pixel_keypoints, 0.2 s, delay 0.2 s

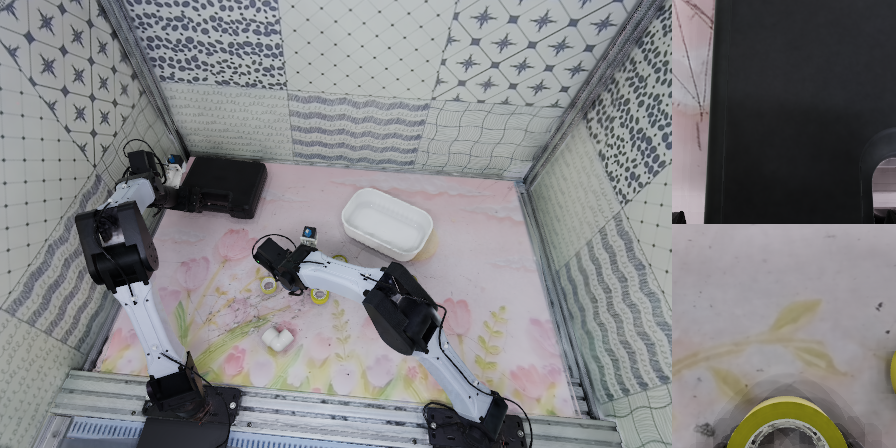R -72 125 972, 11 4 99, 98 16 -12, 48. L -443 -71 1054, 7 2 100, 99 12 -7, 93. Camera 886, 1 -57 -82

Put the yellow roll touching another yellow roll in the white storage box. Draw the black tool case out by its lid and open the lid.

R463567473463560476483564478 L327458500368467500331461500
